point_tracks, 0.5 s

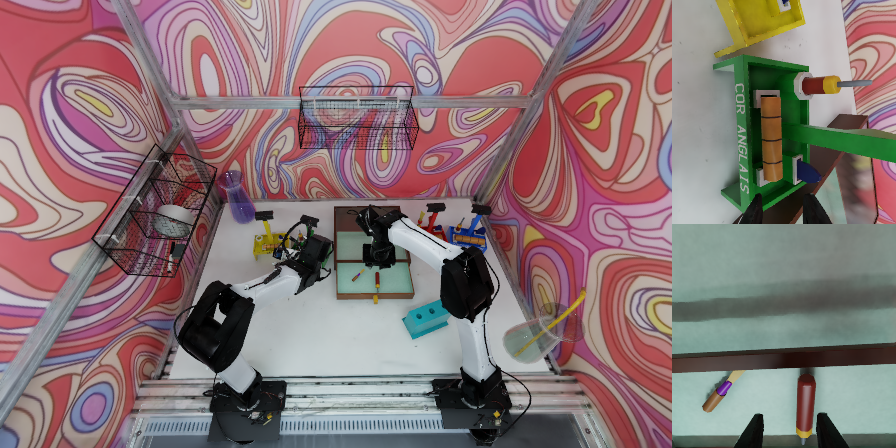R 133 143 930, -2 59 81, 100 7 -3, 31. L -85 101 930, -8 -16 98, 25 -96 -13, 21. Camera 885, -1 -64 -77
0: (380.6, 248.1, 0.832)
1: (367.8, 265.8, 0.930)
2: (382.9, 267.0, 0.929)
10: (310.5, 264.9, 0.812)
11: (312.2, 248.3, 0.927)
12: (309.3, 259.7, 0.933)

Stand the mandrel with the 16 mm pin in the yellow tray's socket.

0: (381.7, 249.6, 0.833)
1: (369.8, 268.8, 0.928)
2: (384.8, 269.7, 0.926)
